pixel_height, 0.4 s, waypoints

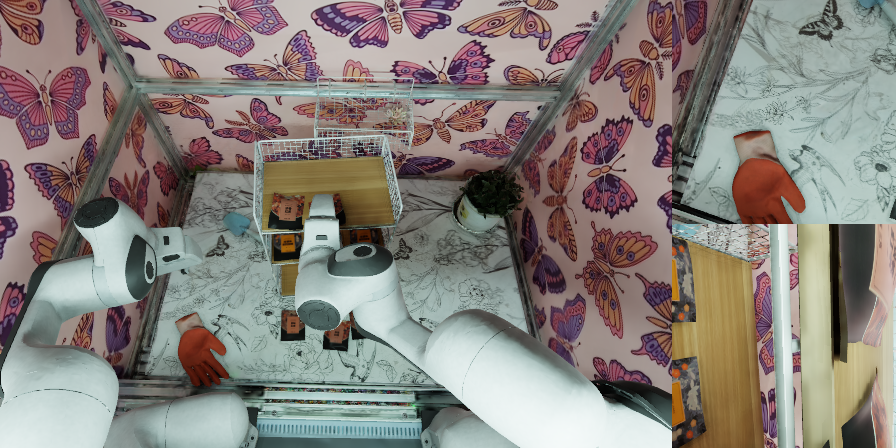R -20 739 407, 1 51 86, 0 -86 51, 77. L -386 815 319, 0 100 0, 95 0 31, 78. Camera 1133, 1 87 49, 100 -1 0

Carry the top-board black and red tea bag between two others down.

R328240385502500501501 L164275318
